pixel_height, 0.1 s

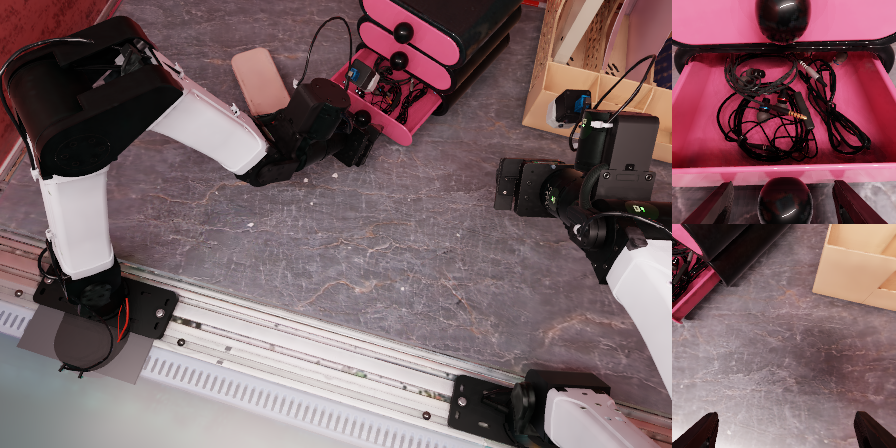R 271 580 323, 3 76 65, 100 0 -4, 85. L 44 673 481, 55 52 65, 76 2 -65, 63. Camera 704, 0 92 40, 100 0 0

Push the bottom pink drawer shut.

R535177124500500500499 L382100040510502490501
